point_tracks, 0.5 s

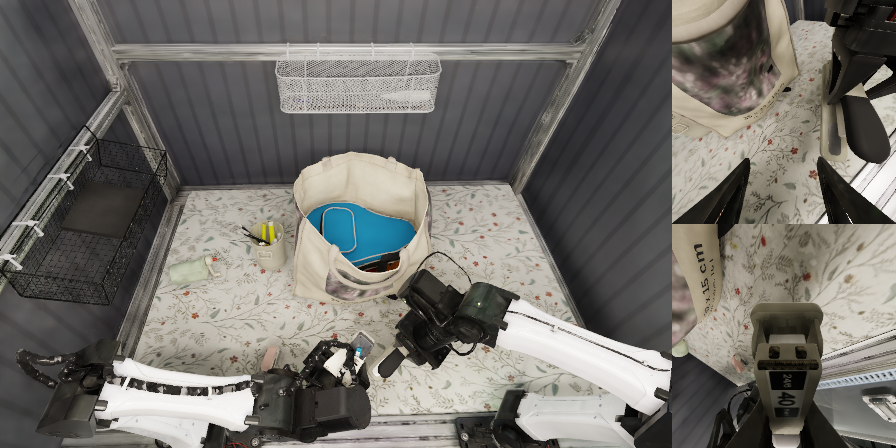R 136 254 733, -36 53 77, 66 72 -20, 23. L 22 259 705, 39 -23 89, 77 62 -18, 67. Camera 865, 0 -64 -77
0: (436.0, 330.6, 0.641)
1: (395.2, 340.3, 0.738)
2: (409.9, 357.0, 0.729)
10: (321.4, 396.0, 0.598)
11: (364.6, 371.2, 0.698)
12: (330.4, 341.1, 0.713)

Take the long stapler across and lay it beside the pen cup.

0: (436.0, 330.6, 0.641)
1: (399.1, 344.7, 0.735)
2: (406.0, 352.5, 0.731)
10: (331.8, 431.3, 0.547)
11: (379.7, 401.4, 0.642)
12: (346.1, 364.1, 0.657)
